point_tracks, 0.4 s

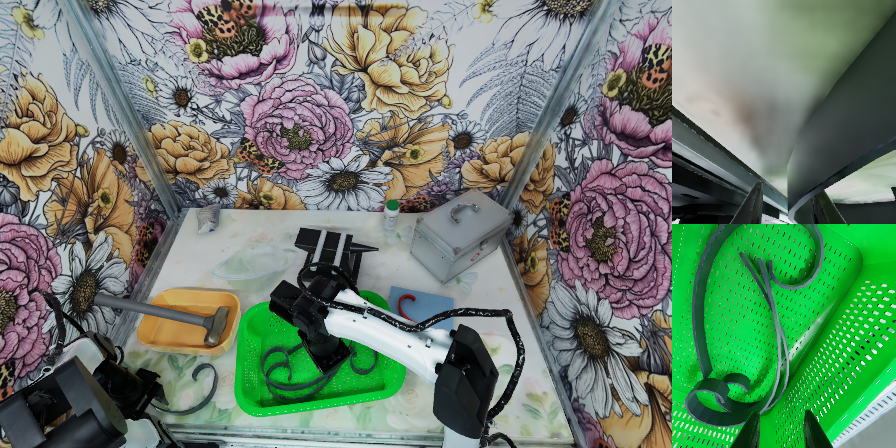R -22 292 733, 3 68 73, 56 59 -57, 28. L -407 426 778, 34 73 60, 34 -69 64, 31. Camera 877, -1 -68 -73
0: (322.5, 334.7, 0.645)
1: (319.9, 350.2, 0.747)
2: (332.0, 368.2, 0.719)
10: (121.1, 386.5, 0.707)
11: (166.1, 398.4, 0.795)
12: (151.1, 421.4, 0.762)

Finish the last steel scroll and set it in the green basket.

0: (322.5, 334.7, 0.645)
1: (319.8, 350.0, 0.747)
2: (332.1, 368.4, 0.719)
10: (121.5, 386.2, 0.708)
11: (165.8, 399.0, 0.795)
12: (152.3, 419.8, 0.765)
